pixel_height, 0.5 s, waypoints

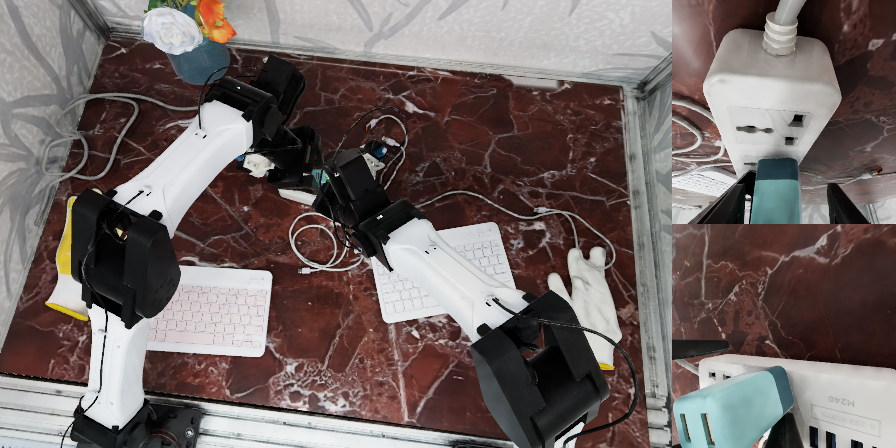R -6 734 280, -34 80 50, 81 52 -28, 0. L -35 716 312, 46 88 -7, 15 0 99, 48. Camera 777, 0 96 30, 100 0 0

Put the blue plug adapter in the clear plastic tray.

R335208019492497496500 L315177058499500500499
